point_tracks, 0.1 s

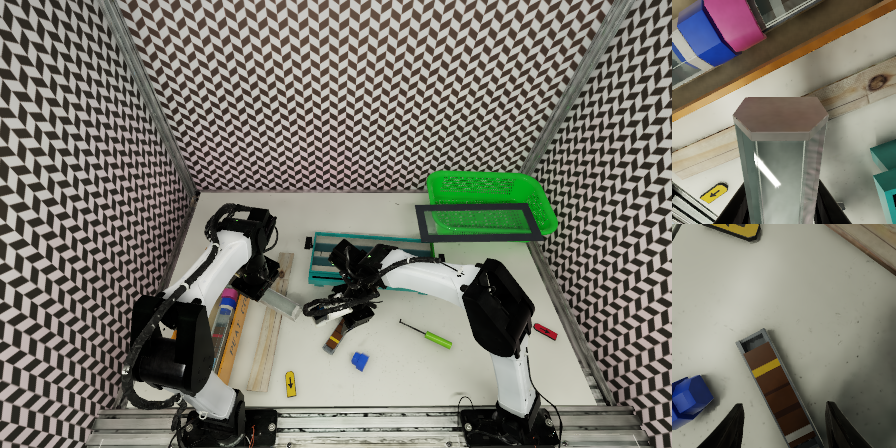R 8 245 854, -39 73 56, -51 -68 53, 51. L -185 168 840, -3 62 79, 50 -67 55, 37. Camera 883, 1 -63 -77
0: (359.8, 292.1, 0.786)
1: (346.7, 333.6, 0.835)
2: (332.3, 310.2, 0.872)
10: (253.6, 266.7, 0.745)
11: (268.3, 283.0, 0.855)
12: (254.2, 300.9, 0.825)

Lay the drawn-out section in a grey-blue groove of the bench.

0: (358.1, 288.7, 0.789)
1: (351.3, 333.0, 0.831)
2: (330.9, 314.3, 0.861)
10: (253.5, 266.8, 0.745)
11: (266.8, 284.8, 0.852)
12: (255.7, 299.0, 0.828)
